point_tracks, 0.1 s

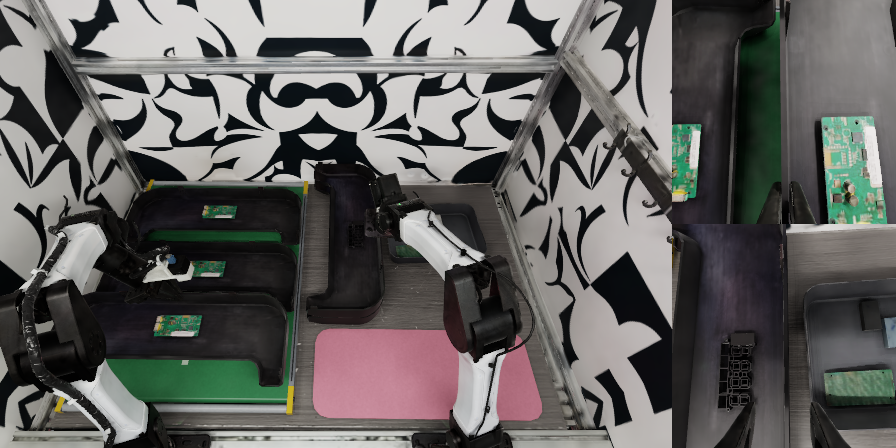R 115 4 989, -4 7 100, 100 4 3, 37. L -353 157 849, 54 56 62, -1 75 -66, 4. Camera 911, 1 -61 -79
0: (389.0, 222.1, 0.869)
1: (369.8, 224.9, 0.988)
2: (391.8, 225.9, 0.990)
10: (128.5, 268.7, 0.774)
11: (174.7, 299.9, 0.841)
12: (177.8, 290.5, 0.857)

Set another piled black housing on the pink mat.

0: (389.1, 222.0, 0.869)
1: (369.9, 224.9, 0.988)
2: (391.7, 225.9, 0.990)
10: (129.3, 268.9, 0.775)
11: (175.5, 299.6, 0.843)
12: (178.1, 291.7, 0.856)
